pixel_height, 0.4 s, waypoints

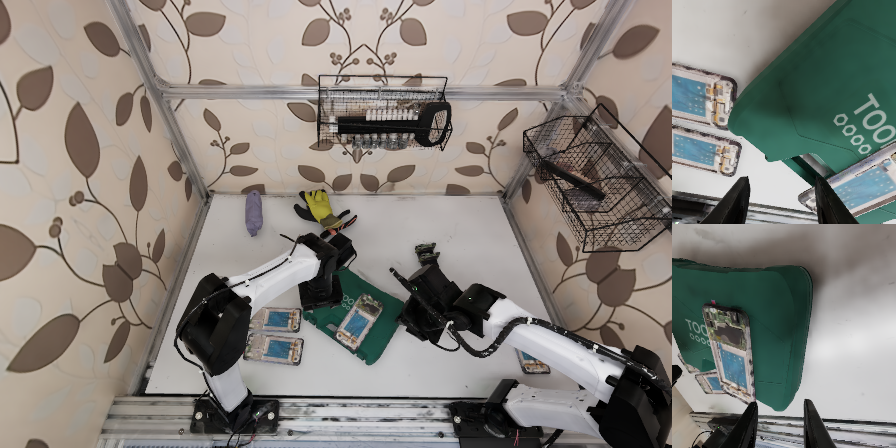R 164 780 322, -38 90 22, 75 44 -50, 31. L -42 796 377, 0 100 -1, 98 1 20, 45. Camera 899, 0 77 63, 100 1 0

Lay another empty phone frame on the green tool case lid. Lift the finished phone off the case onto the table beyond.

R374311118478505467553 L298304100501414501525
